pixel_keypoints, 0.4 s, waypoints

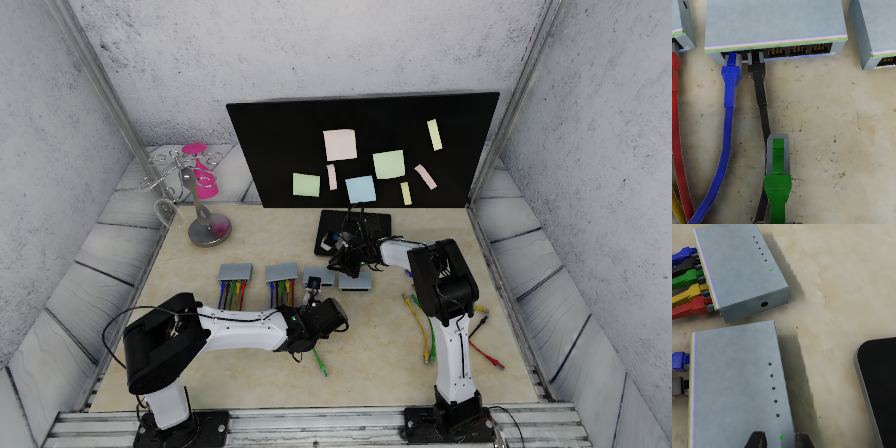R -12 126 993, -76 29 58, 22 -72 66, 12. L -62 248 884, 4 0 100, 99 10 -4, 6. Camera 877, -1 -67 -74

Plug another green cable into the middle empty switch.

R528547500495565503497556497 L475645546482622540477621539
